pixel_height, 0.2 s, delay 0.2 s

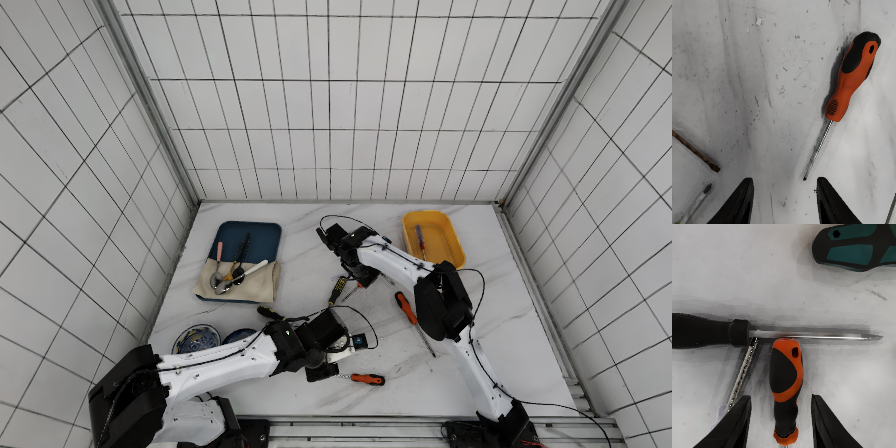R 92 859 530, 25 93 28, 69 3 -72, 44. L -13 821 272, 32 92 22, 23 15 -96, 47. Camera 891, 0 76 65, 100 0 0

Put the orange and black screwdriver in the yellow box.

R366279012497500498501 L330358070500500500499
